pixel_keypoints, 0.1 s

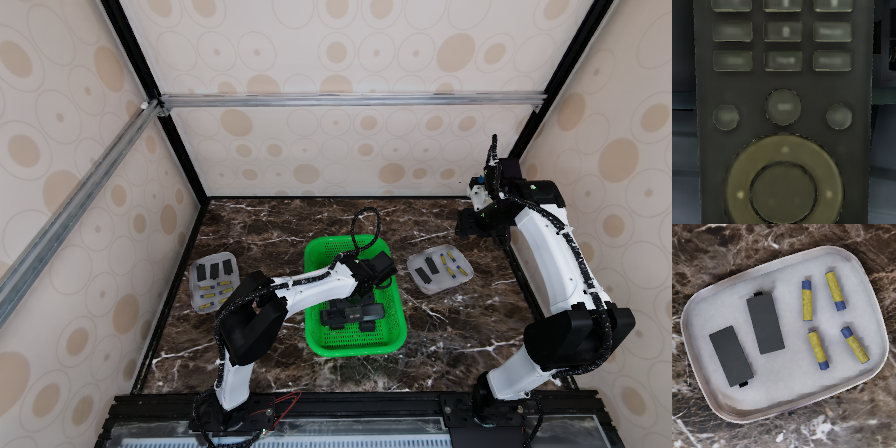R 348 17 788, -2 28 96, 100 -2 3, 61. L 44 210 869, -4 36 93, 99 -14 9, 54. Camera 881, 1 -65 -76

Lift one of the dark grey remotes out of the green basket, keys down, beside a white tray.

R657489500619510500647509500 L520601511526609509505614509
